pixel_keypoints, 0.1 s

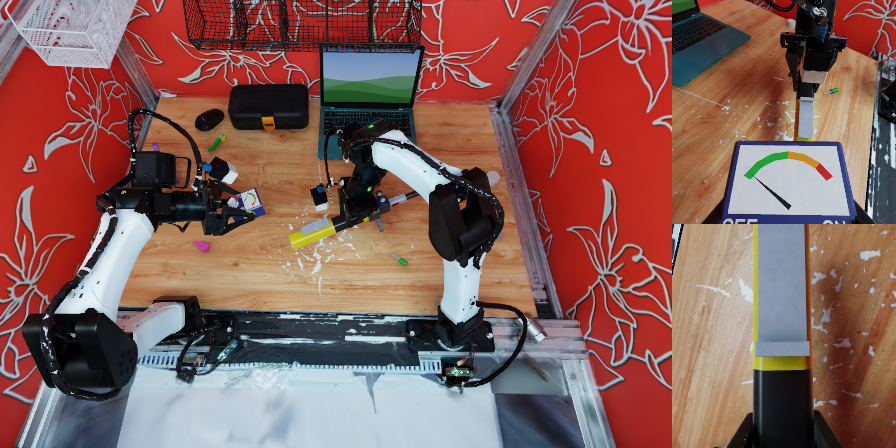R 28 -15 870, -30 67 68, -31 -74 60, 33. L -196 -35 766, 84 -1 54, 39 70 -60, 60. Camera 869, 1 -46 -89

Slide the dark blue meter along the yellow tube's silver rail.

R530436496515501498509483491 L365495536425512520420477515
